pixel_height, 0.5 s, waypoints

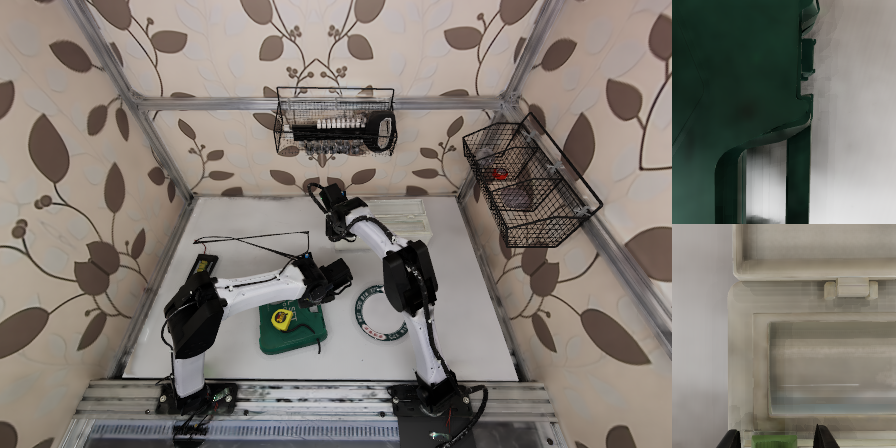R 7 779 593, -2 89 45, 100 2 1, 31. L -76 814 377, -10 93 35, 97 0 26, 34. Camera 881, -1 78 62, 100 1 0

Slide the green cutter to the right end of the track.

R341231102500500500490 L315295070498500500499
